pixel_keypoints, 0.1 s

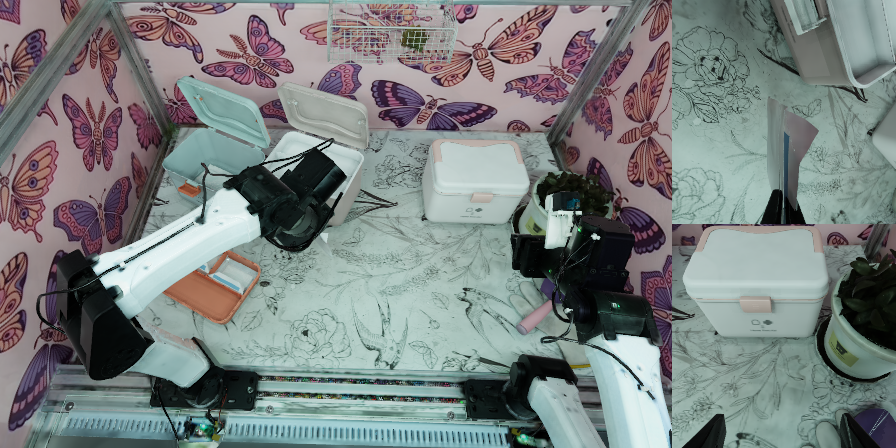R 368 29 739, 3 -36 93, 100 2 -2, 70. L -49 6 765, 12 13 98, 71 -70 0, 1. Camera 842, -1 -56 -83

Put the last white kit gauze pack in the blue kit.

R729569500671523500722524500 L431458505455467504450475505
